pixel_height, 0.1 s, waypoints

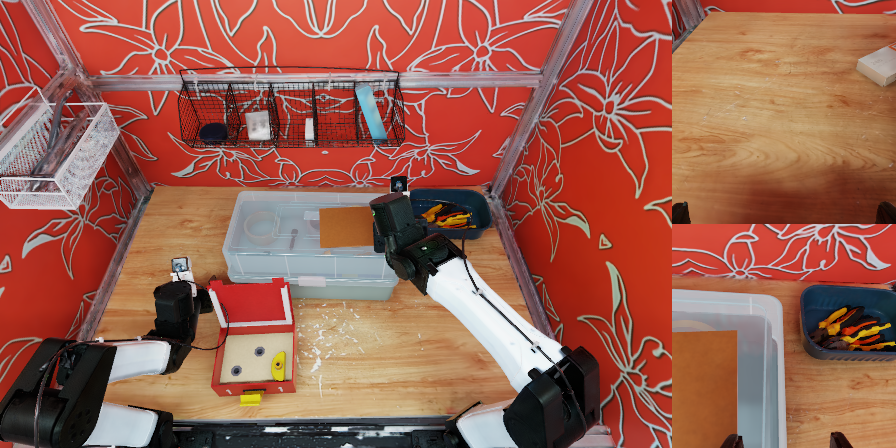R 130 611 515, 13 55 83, 99 -13 -7, 40. L -365 797 484, -20 40 89, 98 8 19, 96. Camera 877, -1 76 64, 100 1 0

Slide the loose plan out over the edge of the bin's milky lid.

R378217281499509500486
